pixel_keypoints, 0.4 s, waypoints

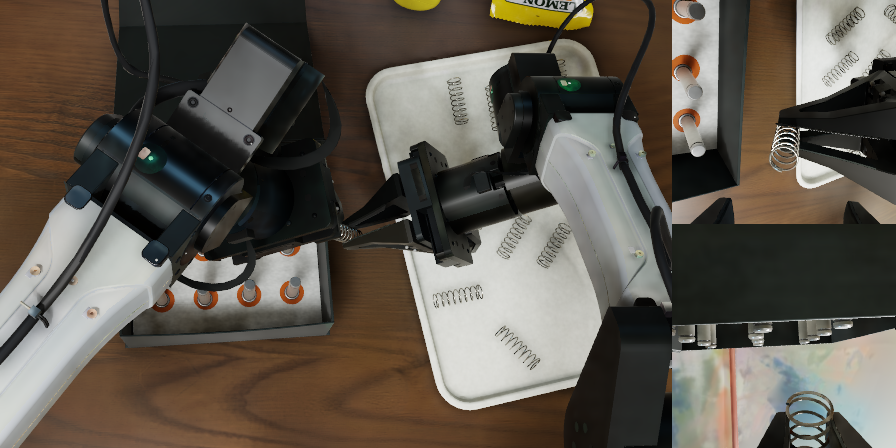R 17 9 773, -89 29 36, 20 94 -26, 14. L -21 -6 698, 38 11 92, 91 -25 -34, 41. Camera 872, 11 -24 -96

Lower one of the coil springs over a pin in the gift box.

R647447477513488474518521479 L426465554522487546462513542
